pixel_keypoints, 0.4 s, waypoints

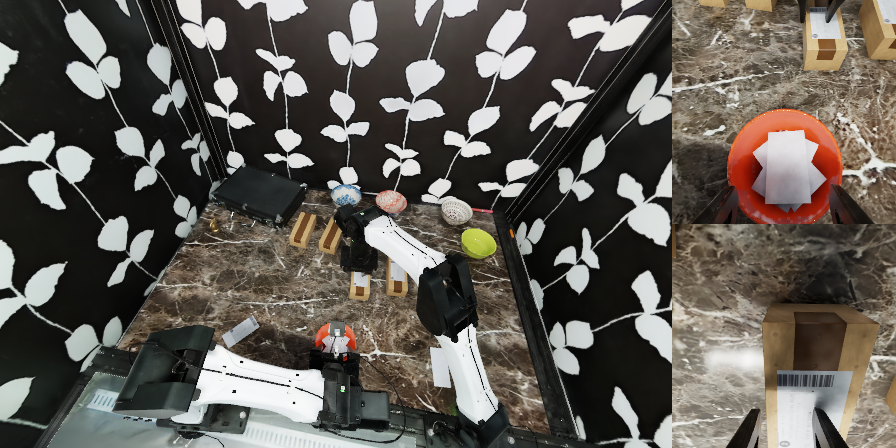R 62 146 844, -4 63 78, 99 10 -3, 32. L -3 299 661, 3 -15 99, 100 8 -1, 62. Camera 797, 3 -64 -77

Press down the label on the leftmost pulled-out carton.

R524545523513576520526578520 L484694550508657540471650543
